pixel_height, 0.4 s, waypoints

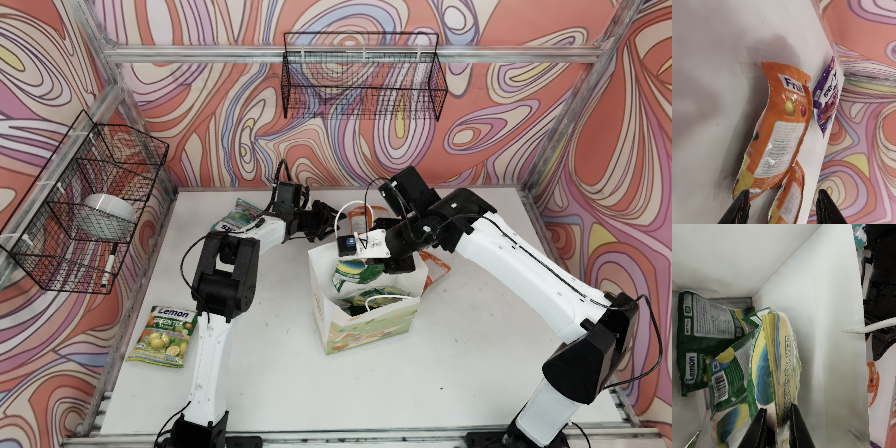R 68 624 429, -46 85 23, -15 -33 93, 11. L 8 807 676, 79 48 38, 42 -87 24, 39. Camera 880, 0 77 64, 100 0 0

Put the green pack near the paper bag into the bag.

R369262244499500499498 L339222073500500500501
